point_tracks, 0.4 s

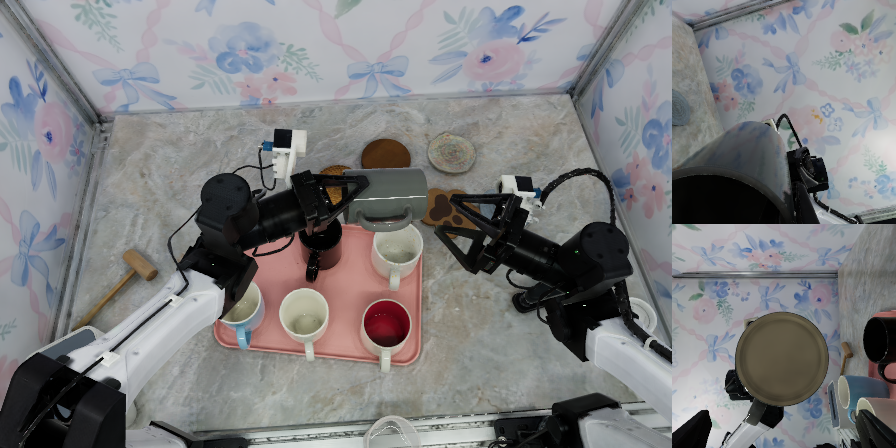R 169 -8 653, -88 -43 20, -3 46 89, 92. L 31 -54 626, 92 -36 14, 6 -22 -97, 8. Camera 834, 0 -46 -89
0: (531.1, 254.5, 0.630)
1: (462.2, 198.7, 0.603)
2: (442.5, 235.0, 0.703)
10: (277.6, 216.4, 0.609)
11: (359.3, 182.5, 0.613)
12: (357.1, 188.6, 0.640)

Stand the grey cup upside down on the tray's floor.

0: (531.1, 254.5, 0.630)
1: (462.3, 198.5, 0.603)
2: (442.4, 235.1, 0.703)
10: (277.9, 217.4, 0.611)
11: (358.8, 184.5, 0.620)
12: (357.2, 189.0, 0.639)
